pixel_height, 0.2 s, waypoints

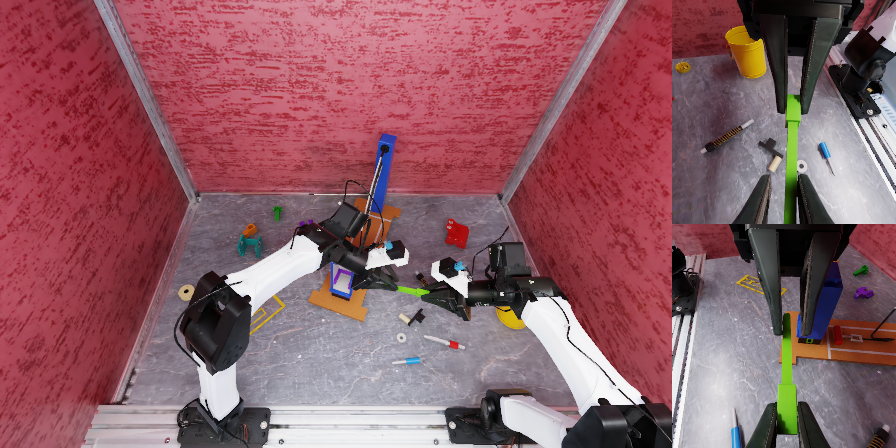R 219 688 361, -83 50 23, 26 -1 96, 12. L 140 681 388, 82 52 -21, -23 -4 -97, 18. Camera 893, 1 77 64, 100 -1 0

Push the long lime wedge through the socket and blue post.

R428295205500500500488 L393281228502503497501
